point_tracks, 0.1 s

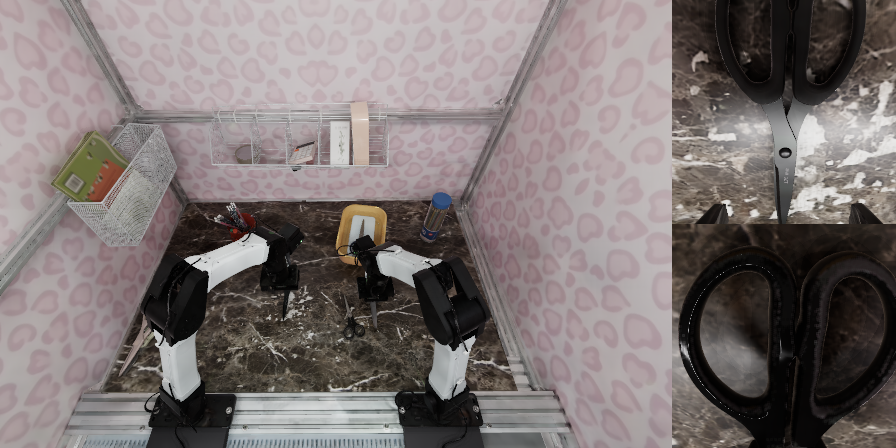R 115 236 920, 0 64 76, 100 -5 4, 16. L -160 202 903, 2 66 75, 100 -4 0, 56. Camera 885, -1 -64 -77
0: (376.9, 280.6, 0.829)
1: (367.1, 300.0, 0.920)
2: (378.7, 299.4, 0.921)
10: (277.0, 268.7, 0.812)
11: (296.2, 289.4, 0.903)
12: (271.5, 290.5, 0.903)

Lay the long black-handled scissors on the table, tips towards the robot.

0: (376.6, 283.1, 0.836)
1: (369.7, 302.3, 0.927)
2: (376.0, 302.0, 0.927)
10: (277.0, 268.7, 0.812)
11: (296.3, 289.5, 0.903)
12: (271.3, 290.5, 0.903)
